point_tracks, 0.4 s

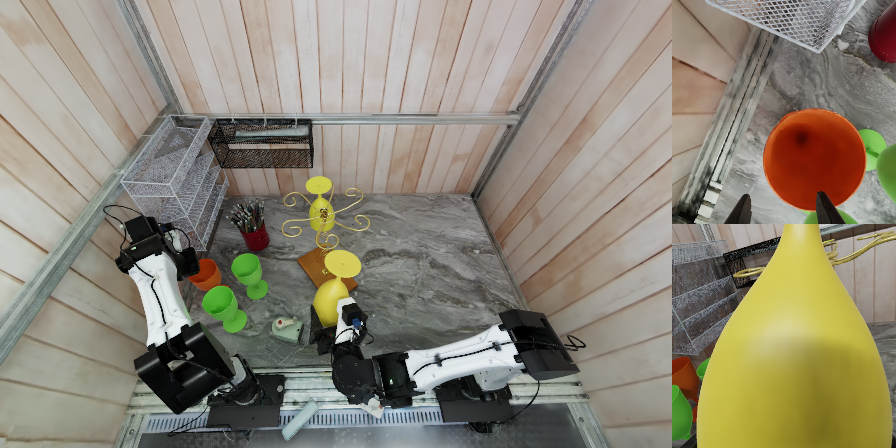R -14 192 634, -34 -68 65, 92 -9 38, 79. L -413 126 757, -17 27 95, 91 -31 26, 36. Camera 882, 0 -63 -78
0: (349.0, 358.8, 0.556)
1: (309.5, 311.5, 0.616)
2: (349.4, 302.5, 0.653)
10: (169.2, 263.8, 0.644)
11: (197.3, 265.9, 0.765)
12: (175.9, 273.1, 0.750)

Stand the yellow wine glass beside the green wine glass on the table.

0: (366.5, 346.6, 0.502)
1: (324.1, 297.9, 0.572)
2: (358.9, 298.5, 0.617)
10: (191.5, 270.2, 0.587)
11: (225.1, 259.1, 0.708)
12: (203.4, 264.0, 0.706)
